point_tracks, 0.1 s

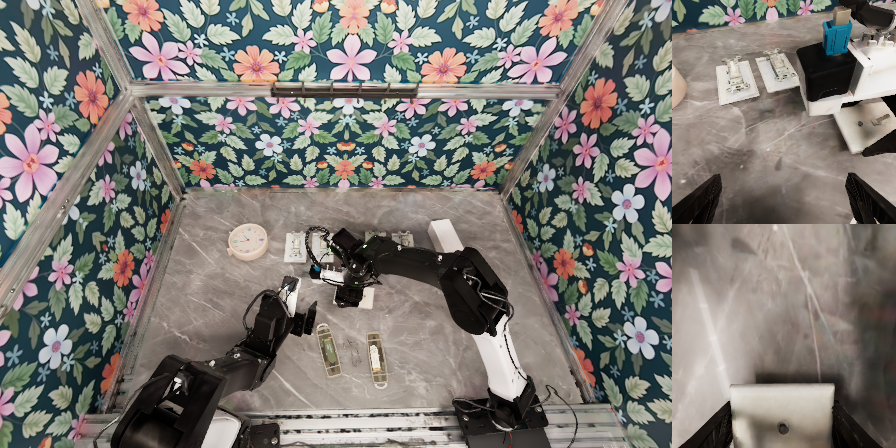R 21 195 985, -26 55 79, 17 -78 60, 66. L -101 198 912, 28 -36 89, 95 27 -19, 91. Camera 923, 2 -61 -79
0: (356.8, 274.6, 0.890)
1: (341.2, 307.6, 0.959)
2: (345.8, 280.0, 1.011)
10: (277.6, 328.7, 0.805)
11: (317.3, 306.6, 0.901)
12: (277.9, 293.5, 0.922)

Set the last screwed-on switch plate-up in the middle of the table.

0: (356.4, 275.0, 0.891)
1: (341.0, 310.8, 0.955)
2: (346.1, 278.8, 1.016)
10: (277.6, 328.7, 0.805)
11: (317.4, 306.7, 0.901)
12: (277.7, 293.5, 0.922)
